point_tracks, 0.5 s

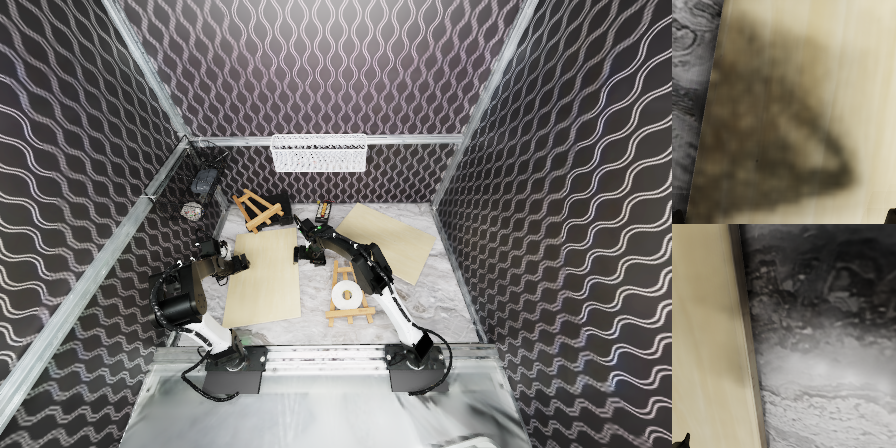R -135 174 990, -40 61 69, 91 18 37, 93. L -428 190 984, 7 18 98, 92 -40 1, 93. Camera 911, 0 -63 -78
0: (314.5, 248.9, 0.907)
1: (293.0, 261.9, 0.969)
2: (317.5, 264.8, 1.011)
10: (223.0, 267.5, 0.867)
11: (250.3, 262.1, 0.985)
12: (226.7, 272.3, 0.984)

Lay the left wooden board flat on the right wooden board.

0: (313.9, 249.0, 0.907)
1: (291.9, 261.8, 0.967)
2: (316.6, 264.8, 1.011)
10: (237.0, 261.1, 0.879)
11: (267.3, 263.9, 0.972)
12: (245.2, 270.4, 0.996)
